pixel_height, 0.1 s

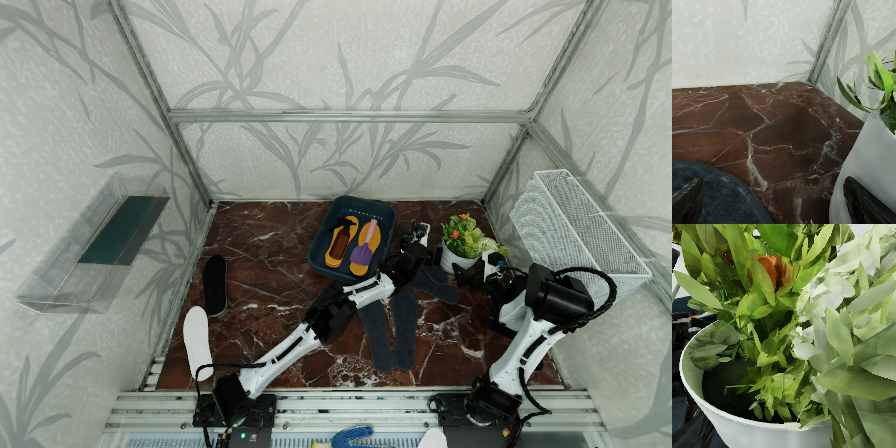R 428 812 518, -37 11 92, 93 3 37, 94. L 318 827 615, 55 19 82, 83 -22 -51, 93. Camera 889, 0 77 64, 100 0 0

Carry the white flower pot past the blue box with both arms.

R459265073502485500499 L432246056501502501501
